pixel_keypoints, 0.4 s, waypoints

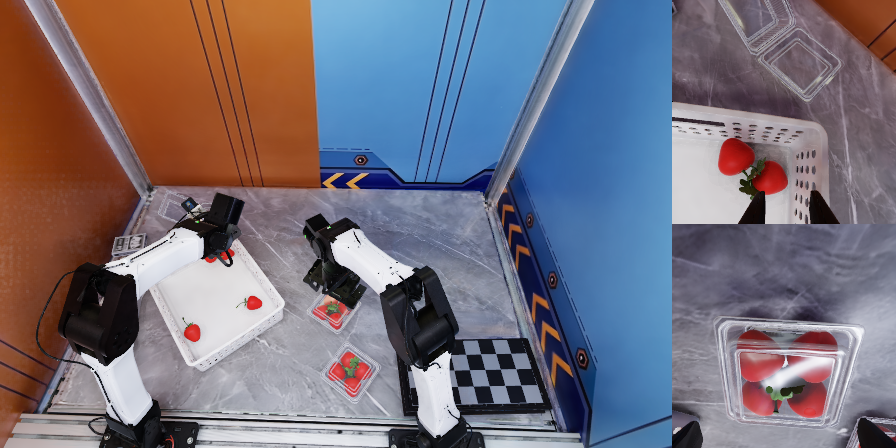R -6 180 932, -4 64 76, 85 42 -31, 93. L -318 30 1004, -32 -2 95, 72 -65 23, 27. Camera 920, -1 -64 -77

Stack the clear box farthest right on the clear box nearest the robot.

R497577506479599511518634501 L367493522366486513358503514
